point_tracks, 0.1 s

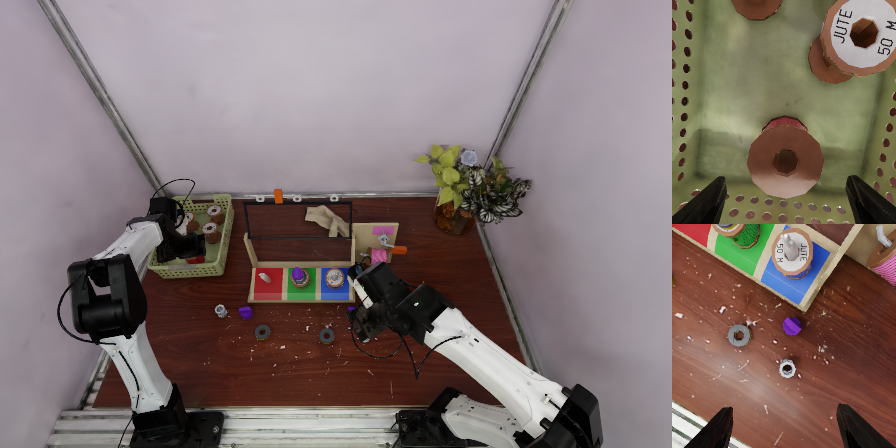R 76 210 764, -23 27 94, 85 -42 33, 74. L -451 90 999, -6 34 94, 98 -16 12, 85. Camera 900, -1 -63 -77
0: (387.9, 312.8, 0.652)
1: (351.9, 323.9, 0.749)
2: (384.4, 303.5, 0.779)
10: (172.6, 242.1, 0.887)
11: (206.3, 250.5, 1.005)
12: (171.0, 256.3, 0.993)

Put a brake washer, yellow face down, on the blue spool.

0: (368.2, 311.3, 0.664)
1: (335.6, 322.5, 0.761)
2: (368.3, 302.3, 0.792)
10: (172.6, 242.1, 0.887)
11: (206.5, 250.5, 1.005)
12: (170.8, 256.4, 0.993)
